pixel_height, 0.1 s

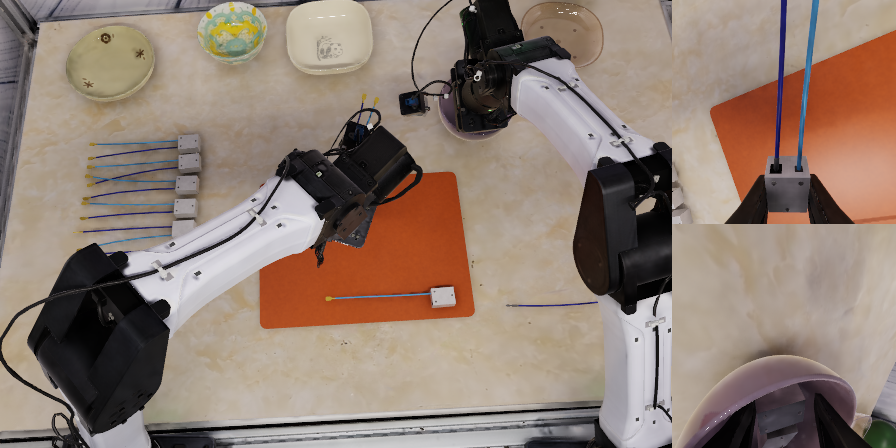R 174 807 519, -7 92 39, -11 -40 91, 45. L -38 763 323, -9 92 39, 94 21 -27, 24. Camera 853, -3 93 37, 100 4 0

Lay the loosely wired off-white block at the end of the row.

R467094074500499501501 L332199110516523508476
